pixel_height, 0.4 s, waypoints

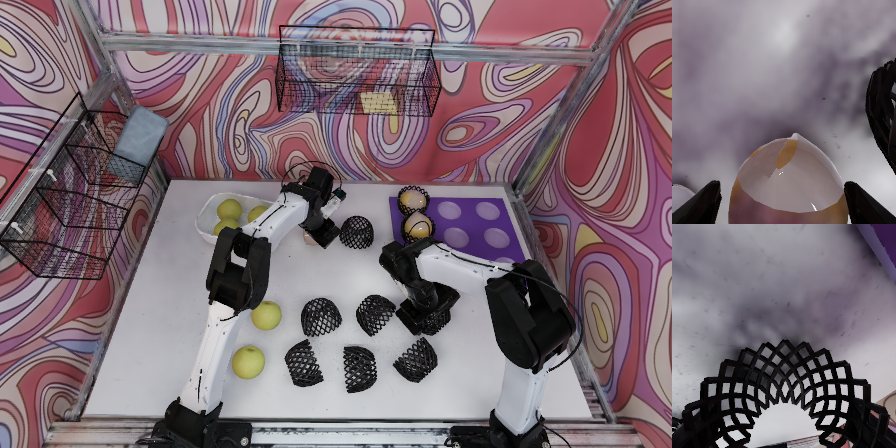R 254 841 383, 39 92 -5, 78 -30 55, 89. L -31 845 647, 10 93 36, 74 17 -65, 88. Camera 886, 2 78 62, 100 -3 0

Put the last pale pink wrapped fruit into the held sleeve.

R432316045501500500492 L316231036498500500490
